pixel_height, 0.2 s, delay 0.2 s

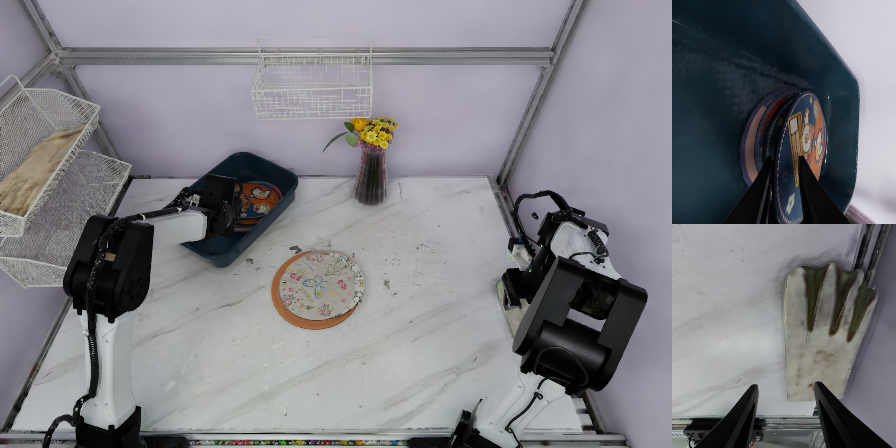R 385 736 399, 0 100 -1, 100 0 4, 55. L -286 765 690, -11 68 73, 37 -65 66, 24. Camera 824, 0 76 64, 100 0 0

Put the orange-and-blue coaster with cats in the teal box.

R521304089500500500501 L224223032492499509501
